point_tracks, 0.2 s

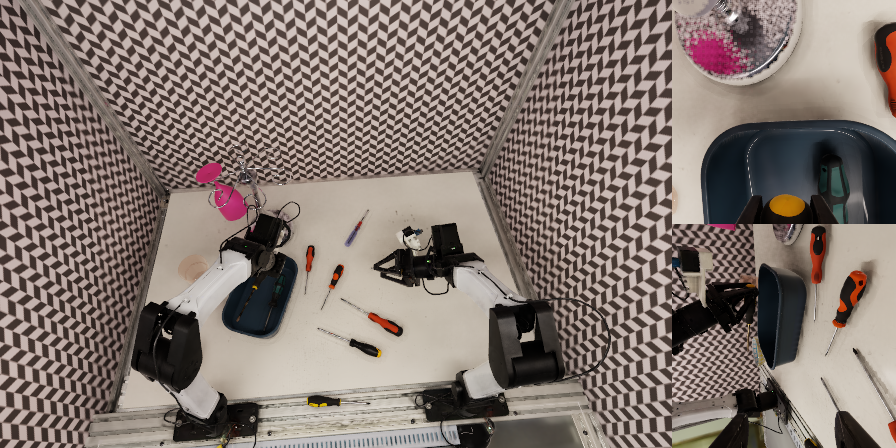R 120 122 925, -91 14 39, 40 49 77, 48. L -190 105 997, -5 15 99, 93 36 0, 27. Camera 993, -3 -55 -84
0: (428.5, 266.7, 0.878)
1: (377.8, 265.6, 0.898)
2: (385.7, 275.6, 0.951)
10: (262.0, 259.1, 0.879)
11: (276.2, 264.5, 0.997)
12: (260.6, 258.5, 0.997)

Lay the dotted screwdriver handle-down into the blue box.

0: (428.5, 266.8, 0.878)
1: (377.8, 265.7, 0.898)
2: (385.8, 275.7, 0.951)
10: (260.6, 263.0, 0.888)
11: (267.1, 267.5, 1.006)
12: (260.6, 264.7, 1.005)
